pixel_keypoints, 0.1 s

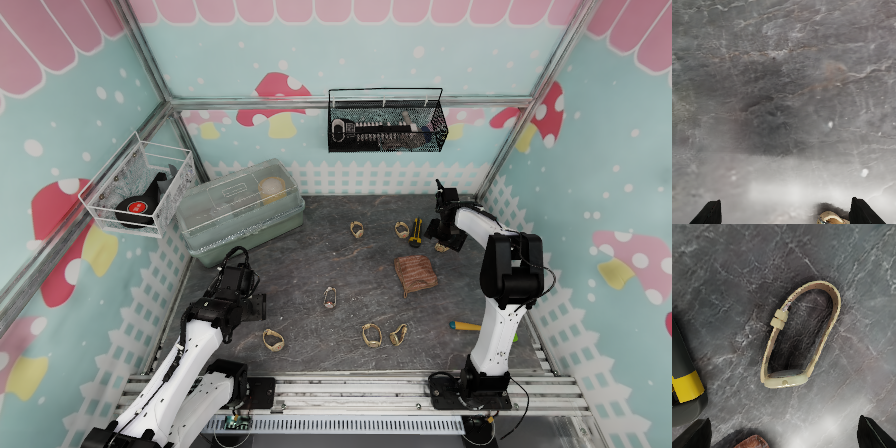R 374 62 974, 19 39 90, 82 43 -36, 75. L -248 235 792, -8 22 97, 100 -3 9, 66. Camera 861, 0 -64 -77

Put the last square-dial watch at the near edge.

R611508500595519497618535501 L389616513422616503390611518
